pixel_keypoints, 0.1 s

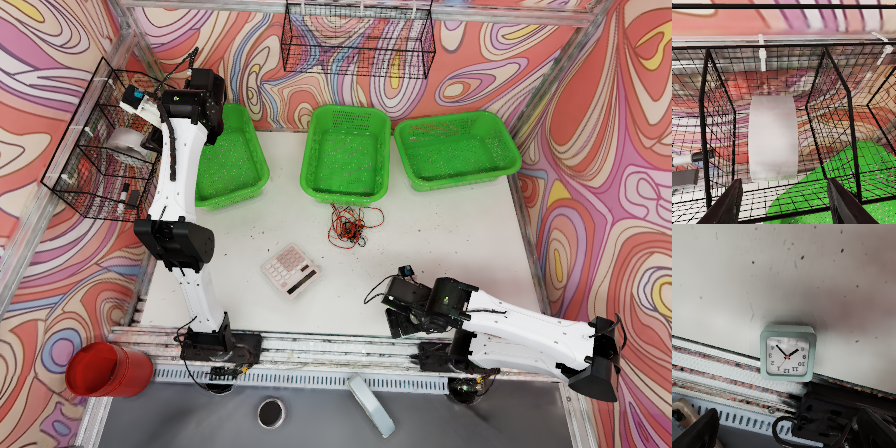R 183 232 840, -4 36 93, 97 -21 13, 91. L -414 -200 778, -88 2 47, 20 -89 40, 54. Camera 963, 1 -46 -89

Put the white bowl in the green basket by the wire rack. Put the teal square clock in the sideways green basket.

R590633493554652494598635493 L353358501321354498310389499
